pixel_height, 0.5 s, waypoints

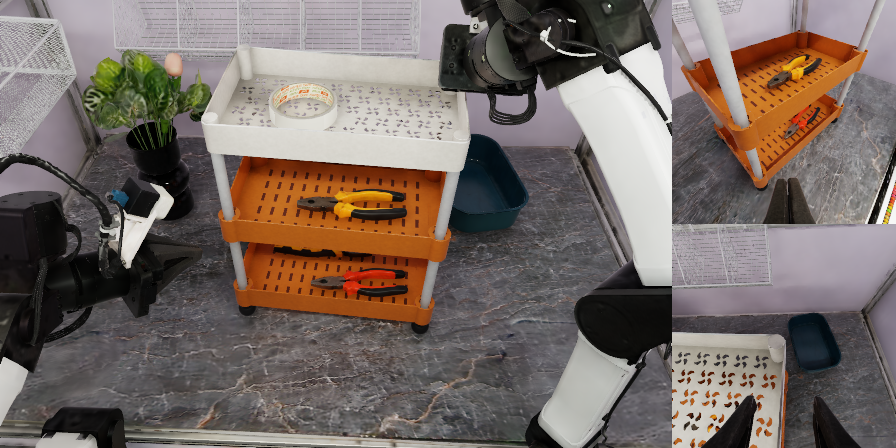R 170 327 583, 5 56 83, 100 2 -8, 40. L -181 504 432, 72 35 60, 64 -1 -77, 0. Camera 768, 0 72 69, 100 -1 0

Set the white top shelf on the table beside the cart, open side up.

R472065442502504500499 L190254266501501500500
